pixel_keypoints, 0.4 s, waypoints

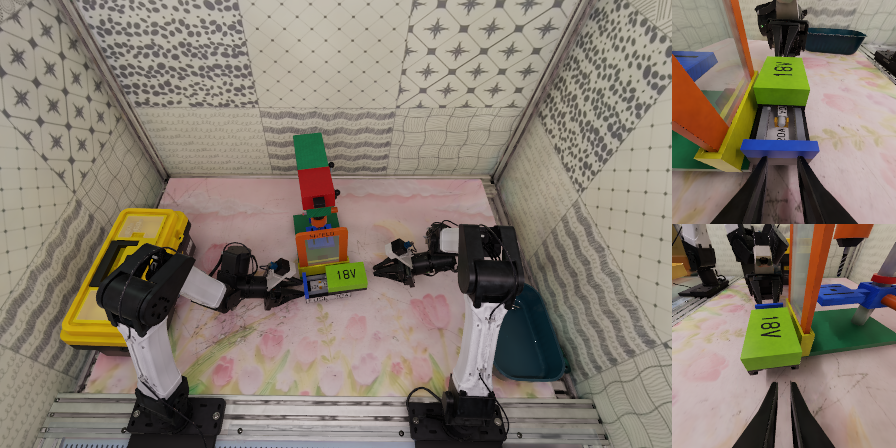R 115 127 942, -95 20 25, -1 -80 61, 14. L -101 173 931, 91 10 41, 19 77 -61, 31. Camera 883, 0 -60 -80

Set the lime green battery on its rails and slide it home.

R582558500539580498538559503 L419592499465605501463584495
